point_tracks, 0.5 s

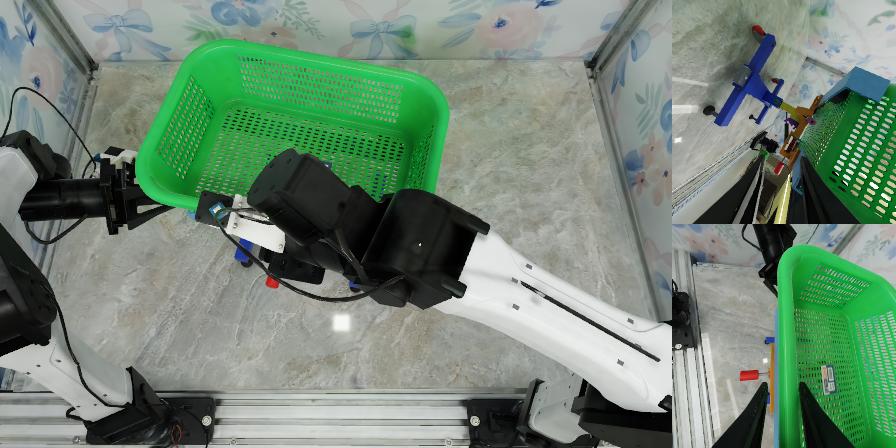R -76 2 564, -53 -9 84, 24 -97 4, 34. L -265 -47 731, 93 -8 36, 19 -73 -65, 38. Camera 844, -1 -39 -92
0: (323.4, 237.1, 0.463)
1: (267.5, 247.1, 0.563)
2: (278.4, 204.1, 0.565)
10: (80.7, 198.8, 0.688)
11: (166.0, 179.1, 0.712)
12: (167.9, 207.7, 0.750)

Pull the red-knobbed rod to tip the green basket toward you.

0: (325.2, 236.0, 0.459)
1: (269.4, 246.6, 0.560)
2: (280.3, 203.0, 0.562)
10: (80.7, 198.9, 0.688)
11: (166.0, 179.2, 0.712)
12: (167.9, 207.8, 0.750)
